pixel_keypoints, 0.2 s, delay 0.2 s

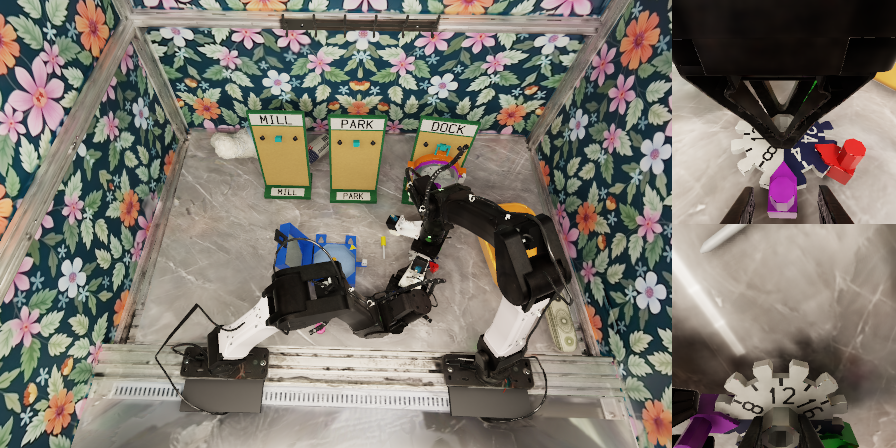R 234 75 1044, 1 52 86, 48 -75 45, 21. L 211 122 1025, 44 -56 70, 88 41 -23, 36. Camera 990, 0 -51 -86

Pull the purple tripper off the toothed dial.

R597508500586549502591535498 L566618499586574502576566497
